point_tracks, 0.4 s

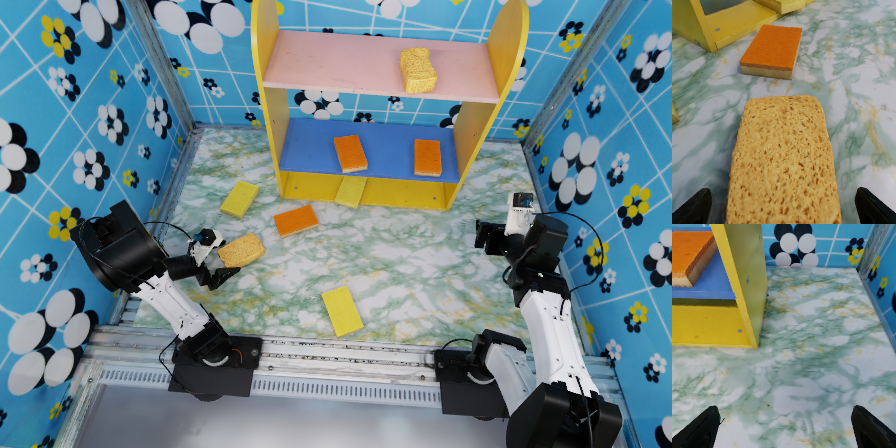R 386 2 841, 5 -47 88, 100 6 -2, 89. L -286 86 937, 75 -16 65, 54 71 -45, 94. Camera 871, 1 -53 -85
0: (518.8, 251.8, 0.735)
1: (475.1, 223.3, 0.842)
2: (521.2, 226.0, 0.839)
10: (181.8, 267.2, 0.860)
11: (237.2, 273.1, 0.912)
12: (219.8, 240.6, 0.963)

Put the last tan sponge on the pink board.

0: (518.8, 251.8, 0.735)
1: (474.9, 223.3, 0.842)
2: (521.3, 226.0, 0.840)
10: (183.5, 269.6, 0.872)
11: (237.9, 276.0, 0.924)
12: (221.1, 243.7, 0.976)
